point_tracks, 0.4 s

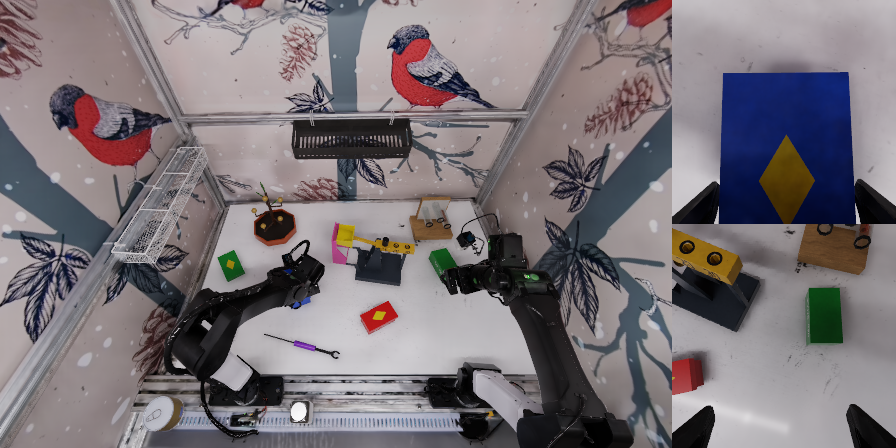R 345 142 763, -13 11 99, 97 -21 15, 89. L -135 218 923, -16 19 97, 94 -28 21, 89. Camera 899, -2 -64 -77
0: (487.9, 278.4, 0.644)
1: (441.2, 279.3, 0.754)
2: (476.3, 270.1, 0.771)
10: (297.0, 289.9, 0.807)
11: (311.7, 283.2, 0.934)
12: (280.6, 293.6, 0.912)

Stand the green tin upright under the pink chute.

0: (477.0, 254.4, 0.731)
1: (441.6, 268.7, 0.836)
2: (471.7, 260.7, 0.849)
10: (294.8, 286.5, 0.782)
11: (309.5, 281.5, 0.910)
12: (277.2, 292.0, 0.884)
